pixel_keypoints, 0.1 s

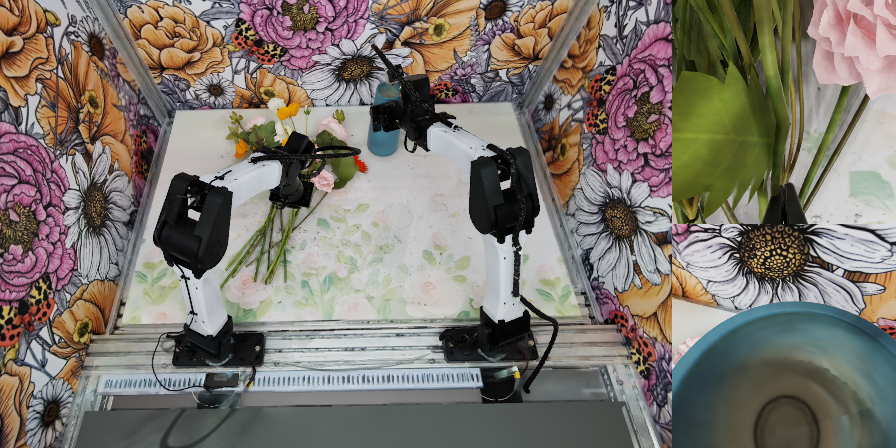R 142 -309 999, -26 -44 86, 95 -29 13, 94. L -102 -56 990, 7 27 96, 98 18 -12, 3. Camera 888, -2 -48 -88

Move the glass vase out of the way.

R578351467537345468580327470 L451435439465458449459457448
